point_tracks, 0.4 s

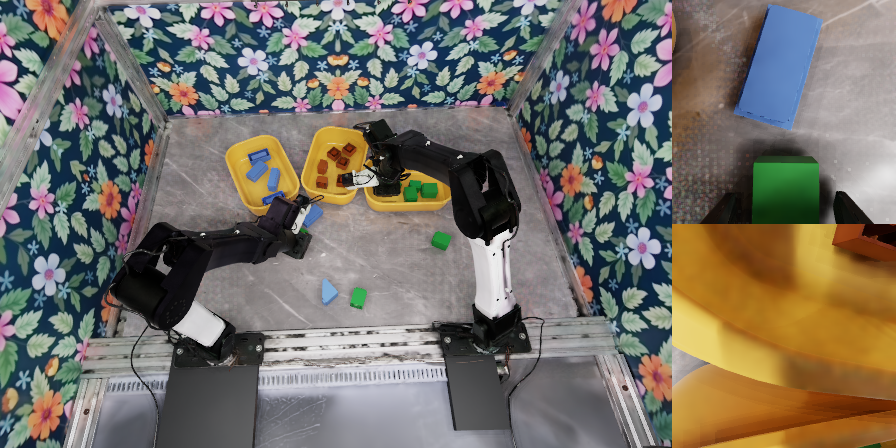R 125 -102 1033, -7 26 96, -6 -96 26, 31. L -103 38 978, 25 1 97, 89 40 -23, 56. Camera 896, -1 -48 -88
0: (389.2, 171.1, 0.917)
1: (381.1, 196.6, 1.026)
2: (379.4, 179.7, 1.039)
10: (279.8, 239.7, 0.861)
11: (309.8, 244.0, 0.969)
12: (285.4, 232.4, 0.986)

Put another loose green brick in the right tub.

0: (389.0, 170.4, 0.916)
1: (380.1, 190.3, 1.029)
2: (379.4, 183.7, 1.034)
10: (279.7, 240.1, 0.862)
11: (309.1, 244.2, 0.970)
12: (285.8, 233.2, 0.986)
